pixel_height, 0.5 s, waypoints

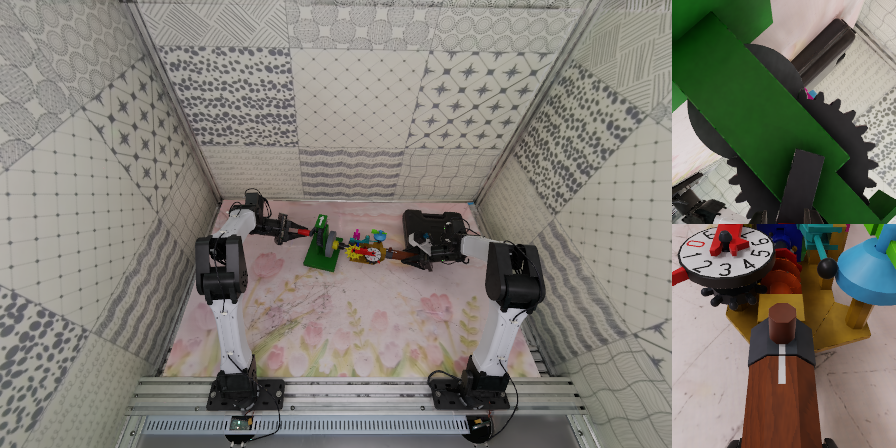R 261 818 526, -87 46 18, 20 0 98, 32. L -102 741 575, 91 39 15, 17 -68 71, 20. Camera 888, 1 77 64, 100 -2 0

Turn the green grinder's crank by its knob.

R406257070500500500468 L307221148508498502480
